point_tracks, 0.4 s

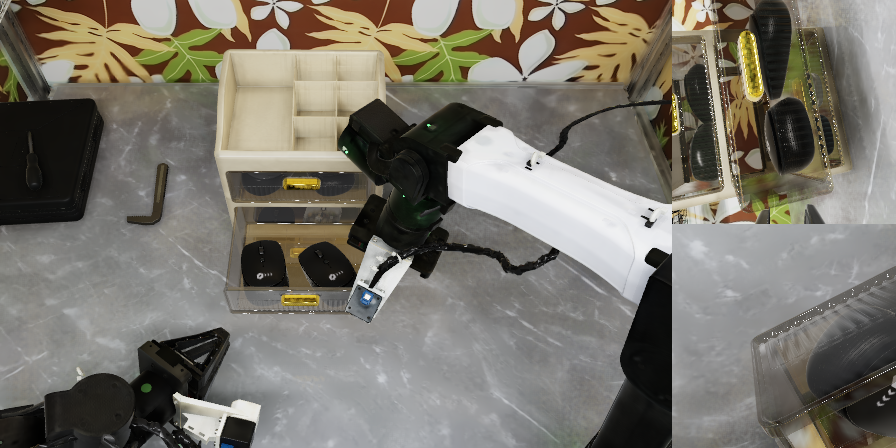R 58 56 734, -18 54 82, -88 -46 11, 0. L -137 137 683, 56 -47 68, -17 74 65, 15. Camera 779, 0 -57 -82
0: (408.7, 216.6, 0.635)
1: (389.0, 272.7, 0.733)
2: (374.8, 265.2, 0.735)
10: (136.7, 412.7, 0.602)
11: (218.0, 350.8, 0.695)
12: (219.0, 332.3, 0.672)

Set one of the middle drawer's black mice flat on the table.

0: (379.4, 229.0, 0.624)
1: (362.3, 288.4, 0.718)
2: (347.7, 280.6, 0.721)
10: (136.7, 412.8, 0.602)
11: (218.0, 351.1, 0.695)
12: (219.0, 332.1, 0.671)
